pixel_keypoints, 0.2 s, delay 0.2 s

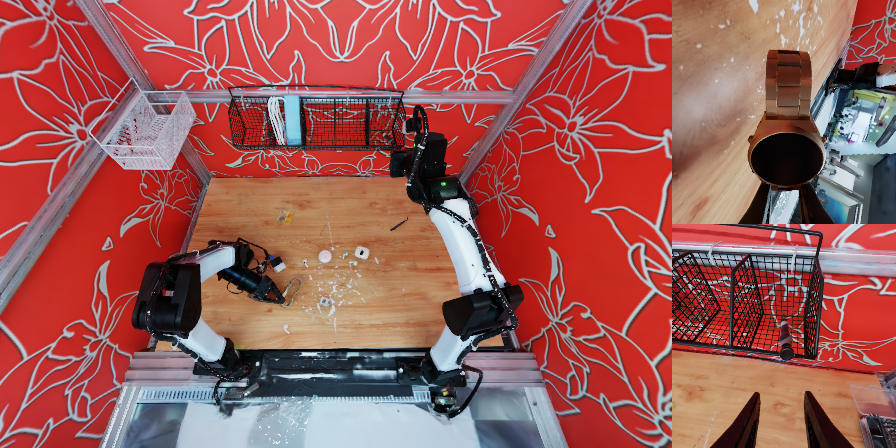R 186 -206 708, -13 -58 81, 99 -12 8, 35. L -180 242 769, 77 58 26, 51 -30 -81, 23. Camera 850, 1 -51 -86

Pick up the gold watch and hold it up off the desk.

R579419500553397500573394501 L416584527449611535447612510
